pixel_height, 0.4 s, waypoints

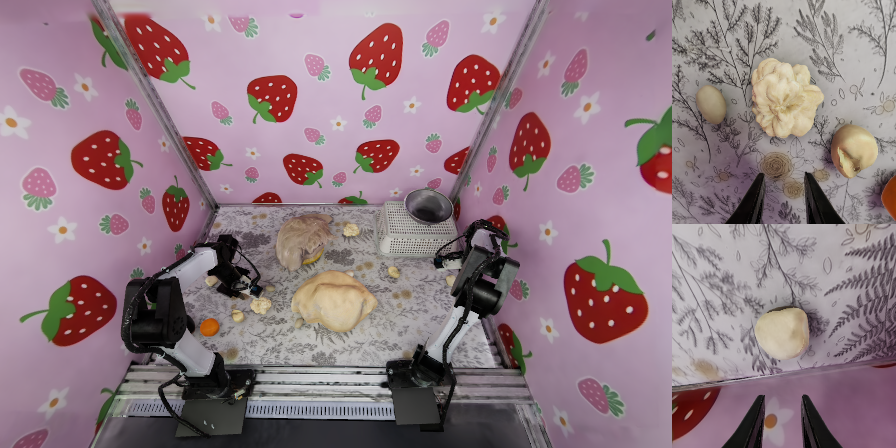R 457 835 444, 18 98 -4, 23 0 97, 28. L -343 835 386, 16 98 -8, -42 0 -91, 29. Camera 899, -2 77 64, 100 2 0

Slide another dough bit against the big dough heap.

R465278053501500501499 L245294061500499500501
